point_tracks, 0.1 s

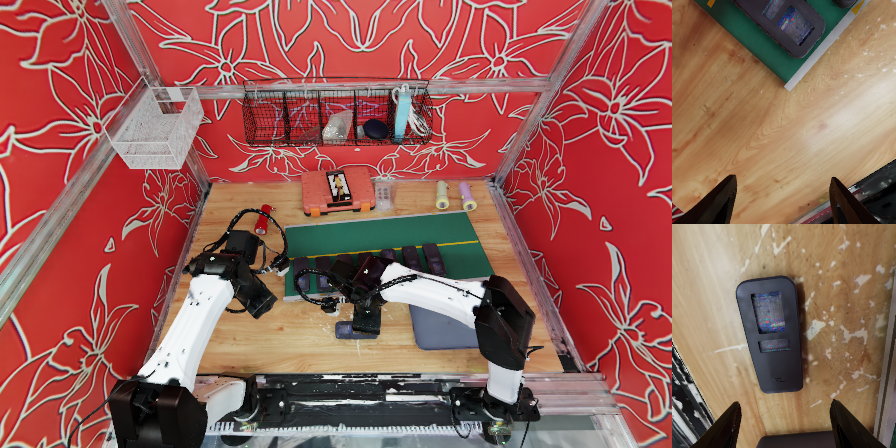R 80 255 803, 3 61 79, 12 -79 61, 66. L -196 192 777, 7 45 89, 72 59 -36, 66. Camera 864, -2 -61 -79
0: (368.8, 301.2, 0.708)
1: (365.1, 336.1, 0.777)
2: (366.9, 304.6, 0.829)
10: (243.9, 285.8, 0.670)
11: (270.7, 310.2, 0.761)
12: (249.8, 287.3, 0.793)

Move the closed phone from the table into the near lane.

0: (363.6, 304.3, 0.717)
1: (362.1, 338.4, 0.786)
2: (362.7, 307.2, 0.838)
10: (242.8, 286.7, 0.664)
11: (270.9, 310.7, 0.755)
12: (250.0, 287.0, 0.788)
